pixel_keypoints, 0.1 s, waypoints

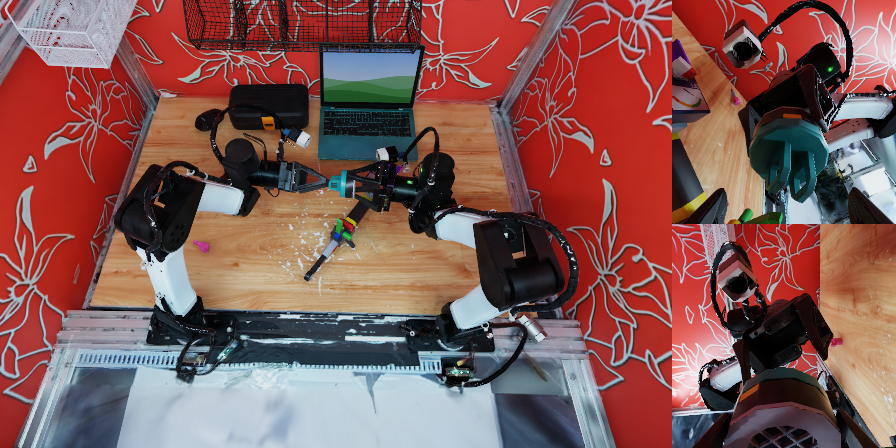R 40 -92 805, -98 -14 12, 3 51 86, 63. L -31 -97 811, 99 13 -9, -10 5 -99, 76. Camera 869, 1 -46 -89

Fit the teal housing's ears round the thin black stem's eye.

R571450499518425507518453494 L436425501483431497489437505
